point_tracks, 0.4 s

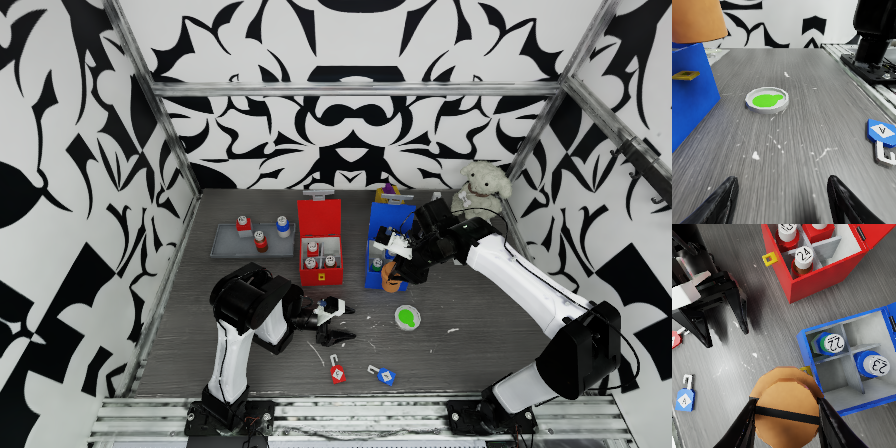R 149 113 817, -50 40 77, 35 -72 60, 41. L 39 271 887, 98 13 18, 1 77 -64, 64. Camera 892, 1 -63 -78
0: (429.5, 253.0, 0.725)
1: (392.1, 278.7, 0.799)
2: (398.0, 259.4, 0.835)
10: (306.6, 319.9, 0.866)
11: (350.9, 338.7, 0.860)
12: (349.7, 309.0, 0.913)

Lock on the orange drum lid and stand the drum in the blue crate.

0: (442.9, 220.8, 0.724)
1: (404.9, 252.6, 0.788)
2: (403.6, 236.1, 0.819)
10: (306.6, 319.4, 0.866)
11: (351.0, 337.8, 0.860)
12: (349.6, 308.2, 0.914)
